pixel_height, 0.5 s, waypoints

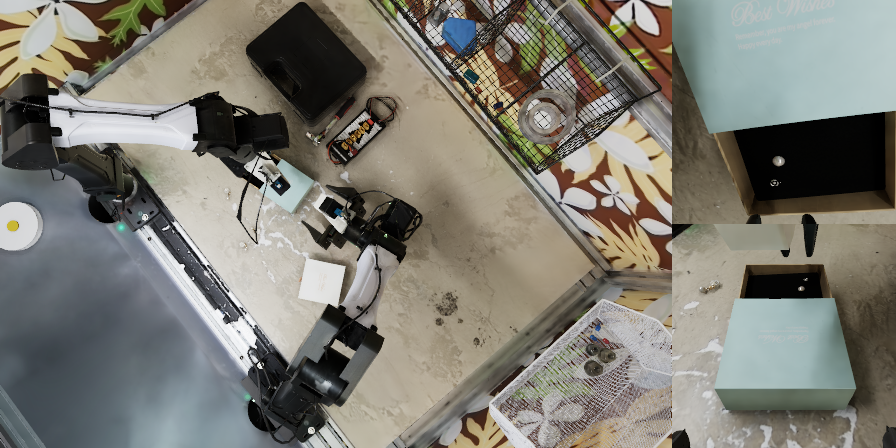R -36 865 114, -76 38 52, 57 1 82, 94. L -173 851 223, 7 99 8, -72 10 -69, 21. Camera 924, 0 100 9, 100 0 0

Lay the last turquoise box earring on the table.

R319207059500500500501 L262162032510514510501
